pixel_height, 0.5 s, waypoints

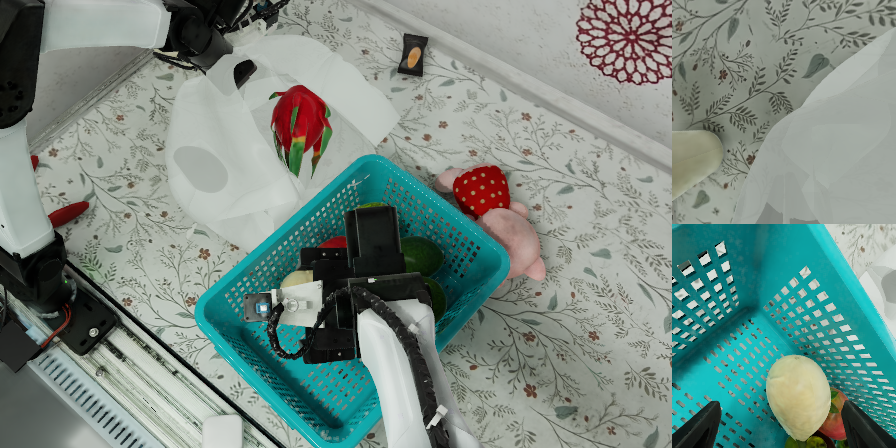R -38 711 270, -50 81 30, -3 -36 93, 88. L -168 730 687, 13 87 48, 68 27 -68, 3. Camera 795, 0 88 48, 100 0 0

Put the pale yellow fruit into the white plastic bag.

R305293040506500502499 L236073065500500500497
